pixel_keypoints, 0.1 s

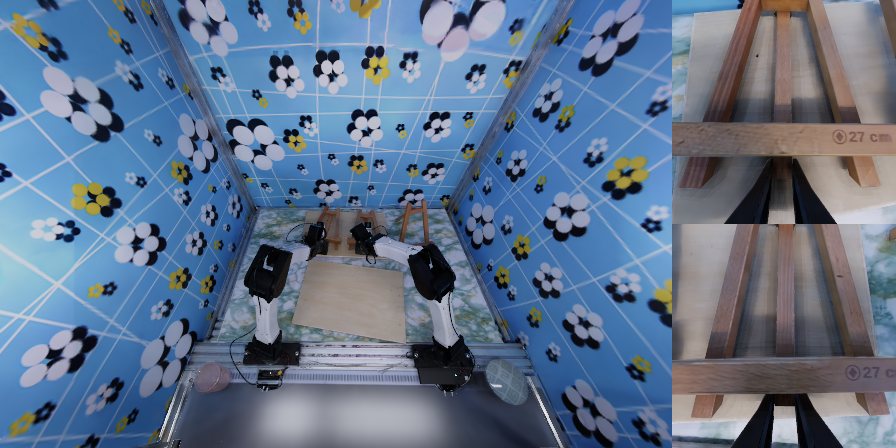R 144 117 1013, 8 13 99, 99 6 -9, 19. L -74 106 1042, 17 2 98, 98 13 -18, 19. Camera 905, -3 -64 -77

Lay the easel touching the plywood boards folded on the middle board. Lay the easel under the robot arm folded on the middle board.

R530536508527535506531536508 L479535498487532499484531496
